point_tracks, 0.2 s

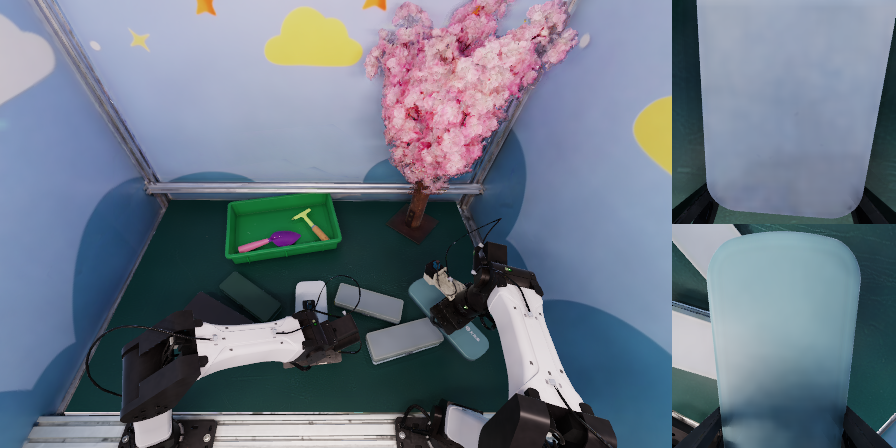R 269 218 707, -15 48 87, 84 -40 37, 75. L -63 330 754, -8 43 90, 99 -7 12, 91. Camera 808, 1 -65 -76
0: (473.5, 301.1, 0.603)
1: (431.9, 323.4, 0.689)
2: (459.1, 303.4, 0.724)
10: (312.1, 348.8, 0.646)
11: (332.8, 347.8, 0.761)
12: (290.3, 353.2, 0.747)

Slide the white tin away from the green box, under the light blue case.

0: (473.5, 301.1, 0.603)
1: (434.6, 321.5, 0.693)
2: (456.6, 305.3, 0.721)
10: (309.3, 349.5, 0.609)
11: (331.2, 348.4, 0.724)
12: (286.1, 354.5, 0.709)
